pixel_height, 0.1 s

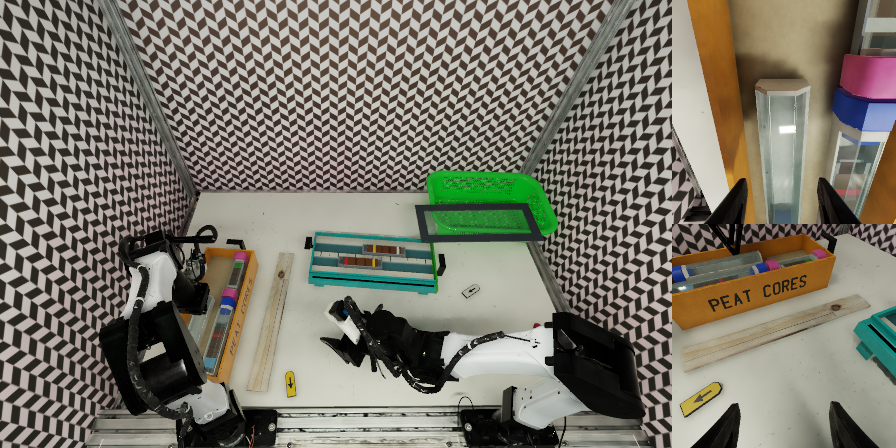R -4 748 306, -77 46 44, 49 -2 87, 56. L -344 780 367, -2 100 5, 100 2 -7, 44. Camera 883, 0 77 63, 100 -1 0

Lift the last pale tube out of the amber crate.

R332329136500500500501 L193316131513501498499
